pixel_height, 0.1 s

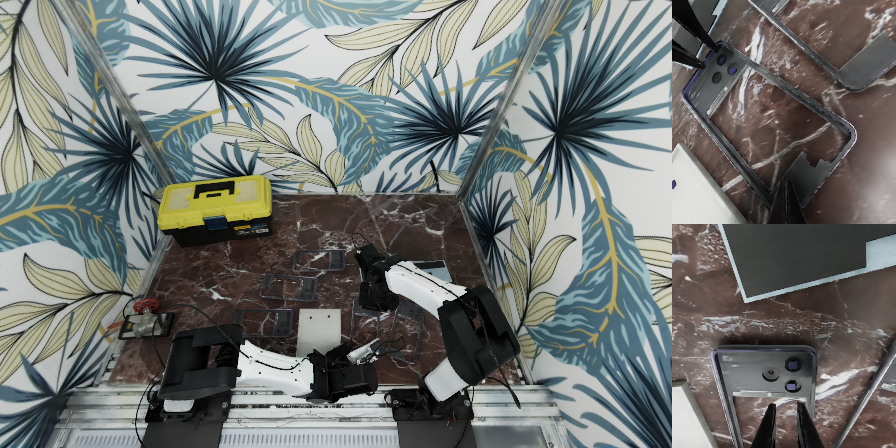R 112 834 355, -4 100 7, 99 5 -13, 14. L 56 860 233, 37 71 60, 53 37 -77, 0. Camera 878, 0 78 62, 100 0 0

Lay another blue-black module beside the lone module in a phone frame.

R376299070510490503499 L356352022499501502500
